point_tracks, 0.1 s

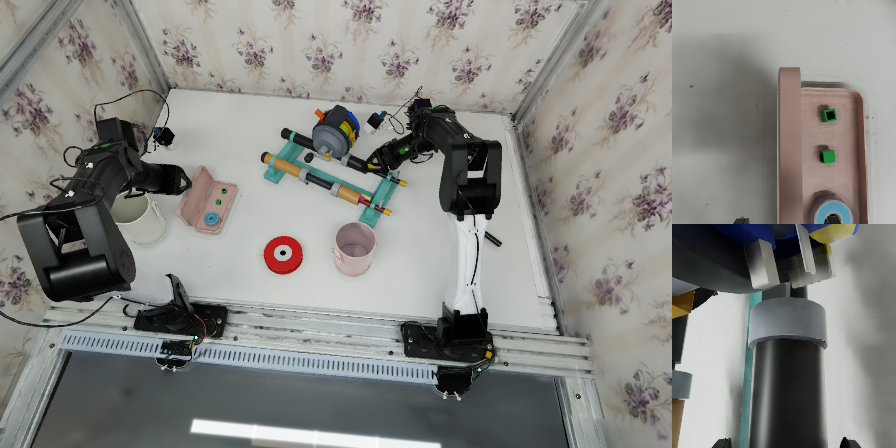R 89 -161 990, -79 30 53, 39 -42 82, 46. L -381 -100 885, 24 2 97, 97 9 -24, 32. Camera 839, 2 -50 -87
0: (407.4, 147.7, 0.926)
1: (364.2, 169.1, 0.963)
2: (371.9, 162.2, 1.017)
10: (144.3, 175.9, 0.768)
11: (190.3, 184.0, 0.879)
12: (172.1, 182.7, 0.891)

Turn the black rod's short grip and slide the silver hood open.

0: (407.4, 147.7, 0.926)
1: (365.2, 168.1, 0.969)
2: (371.0, 163.0, 1.010)
10: (144.1, 175.9, 0.769)
11: (190.2, 183.9, 0.879)
12: (172.1, 182.7, 0.891)
